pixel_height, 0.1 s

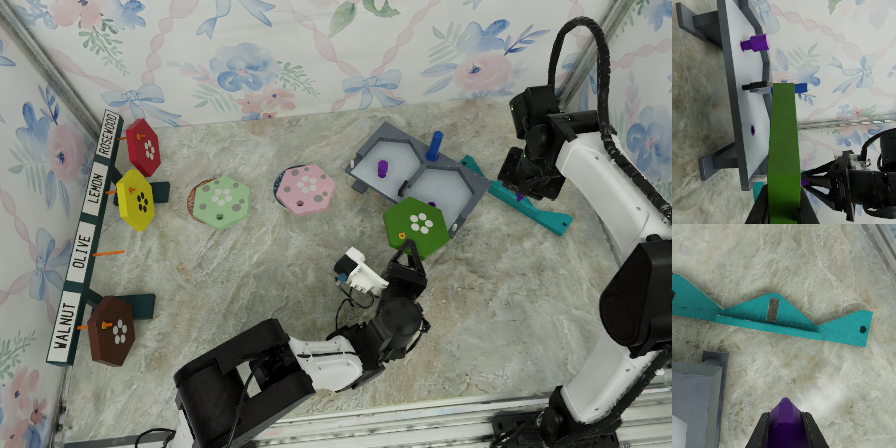R 345 708 448, 23 94 26, 86 -8 -50, 19. L 112 708 322, 26 10 96, 18 -98 5, 15. Camera 853, -2 88 47, 100 2 0

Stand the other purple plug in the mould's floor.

R509178171501480502481 L391242190503505509485
